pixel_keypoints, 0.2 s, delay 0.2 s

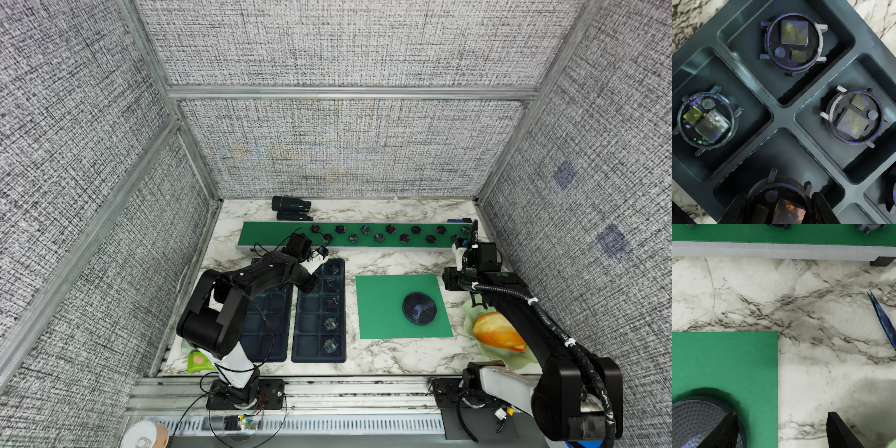R 366 165 869, -1 11 99, 100 -1 1, 52. L -86 193 939, 26 38 89, 73 52 -44, 36. Camera 885, 1 -64 -77

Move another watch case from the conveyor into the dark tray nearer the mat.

R635584500604579500630579500 L462578519480595520471583515
